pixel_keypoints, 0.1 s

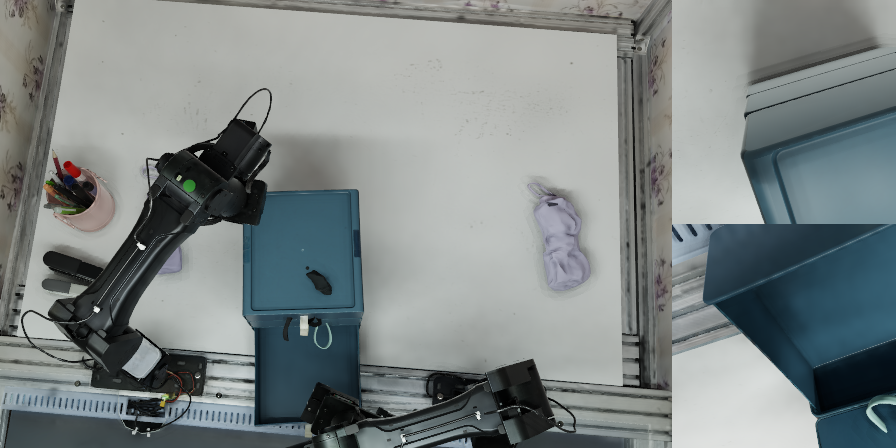R 24 284 1269, 4 -19 98, -92 -40 -3, 87. L -143 -32 1240, 15 8 99, 97 20 -17, 4. Camera 1455, 0 -26 -97

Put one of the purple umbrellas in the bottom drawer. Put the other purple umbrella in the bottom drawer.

R537782492565766493514709493 L370454497401467497389464497
